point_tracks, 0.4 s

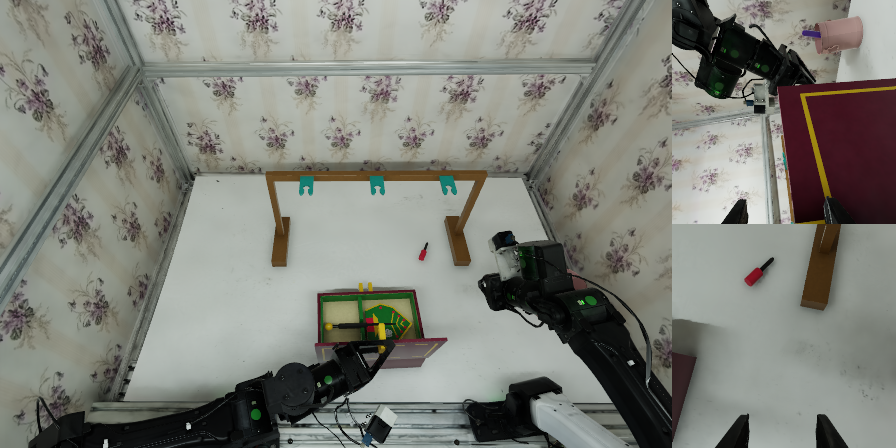R 338 128 799, -12 -1 99, 98 -16 12, 38. L 84 220 640, 87 -36 34, -11 52 85, 42. Camera 891, 0 -61 -79
0: (525.9, 293.9, 0.679)
1: (478.5, 285.2, 0.795)
2: (503.4, 280.5, 0.802)
10: (323.2, 384.6, 0.600)
11: (380.1, 353.8, 0.666)
12: (388.0, 345.7, 0.614)

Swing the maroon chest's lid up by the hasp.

0: (525.9, 293.9, 0.679)
1: (478.5, 285.2, 0.795)
2: (503.4, 280.4, 0.802)
10: (323.2, 395.4, 0.601)
11: (381.6, 358.3, 0.649)
12: (384.5, 357.2, 0.631)
